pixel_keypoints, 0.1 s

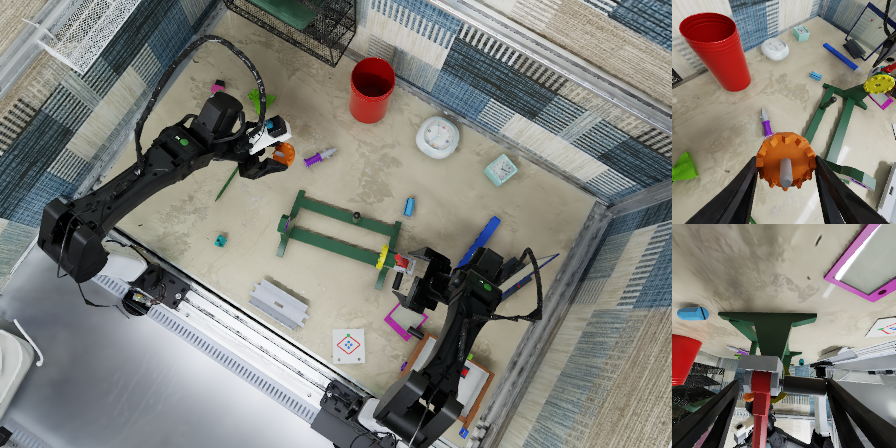R 156 112 1069, -56 -17 81, -39 92 -8, 90. L -125 -150 1047, 73 5 68, 21 93 -30, 56. Camera 1189, 0 -18 -98

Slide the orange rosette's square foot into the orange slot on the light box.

R609597500580539500559611500 L392378476444400478442377465
